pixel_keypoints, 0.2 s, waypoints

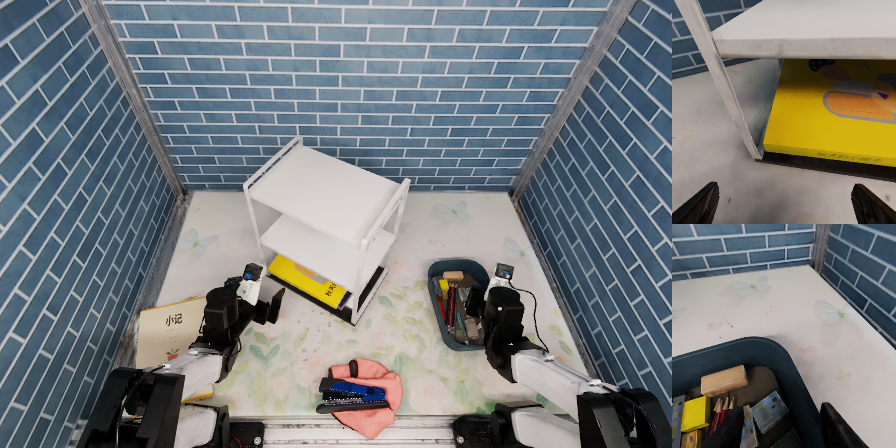R 384 163 900, 25 -40 88, 96 20 -18, 54. L -180 156 894, 32 -43 84, 92 35 -17, 93. Camera 893, 1 -64 -77

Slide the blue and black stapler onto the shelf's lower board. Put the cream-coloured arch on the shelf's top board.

R658638487638601496665615495 L410661477463652460432609489
